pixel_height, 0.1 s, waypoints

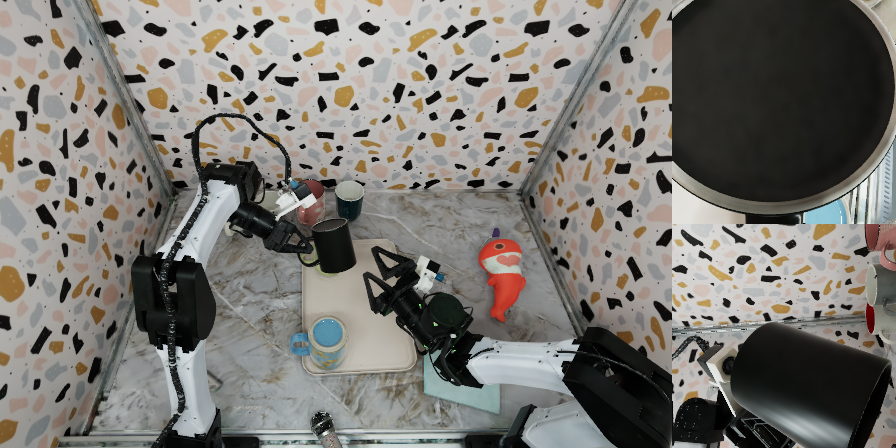R 84 641 426, -58 -7 81, -12 99 0, 91. L -55 643 472, 81 56 -14, 26 -56 -78, 15. Camera 882, 1 77 64, 100 -1 0

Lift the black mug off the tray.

R374264244498517509503 L310238264486484487485
